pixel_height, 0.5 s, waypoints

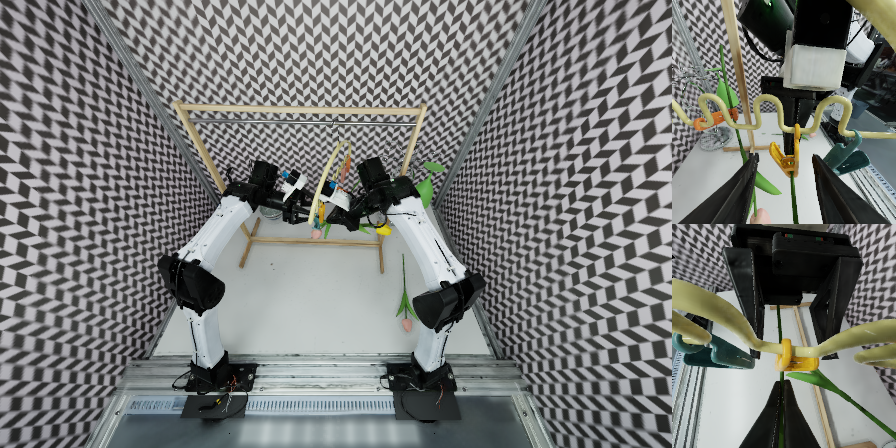R -21 477 407, -76 63 15, 18 -1 98, 4. L -62 453 426, 97 16 -17, -16 -8 -98, 60. Camera 795, -1 77 63, 100 1 0

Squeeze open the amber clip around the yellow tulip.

R330219319500499500496 L315211348499500500499
